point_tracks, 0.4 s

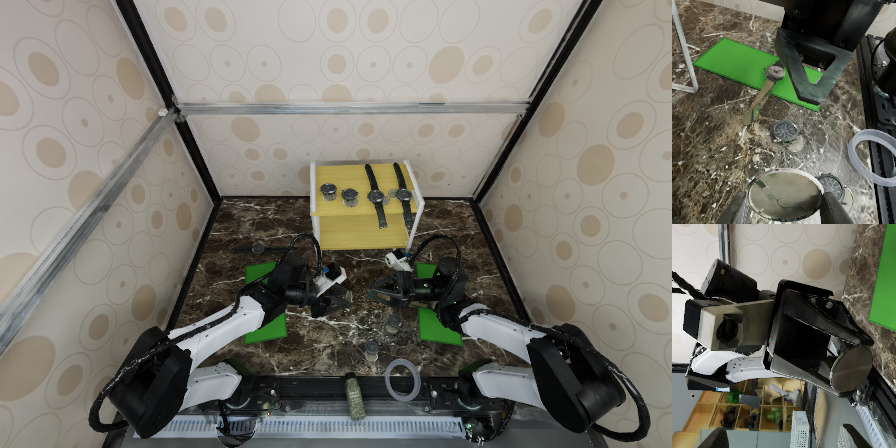R 99 173 706, -100 3 0, 2 56 83, 58. L 23 202 748, 91 20 36, 16 64 -75, 39. Camera 876, 1 -64 -77
0: (421.1, 289.9, 0.706)
1: (376.0, 285.4, 0.674)
2: (373.0, 296.4, 0.739)
10: (302.5, 293.6, 0.704)
11: (346.6, 307.6, 0.726)
12: (342.7, 289.3, 0.770)

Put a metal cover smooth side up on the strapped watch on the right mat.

0: (418.3, 287.0, 0.700)
1: (372.8, 279.8, 0.670)
2: (369.9, 294.3, 0.730)
10: (302.5, 289.6, 0.704)
11: (349.6, 300.2, 0.695)
12: (348.4, 280.8, 0.731)
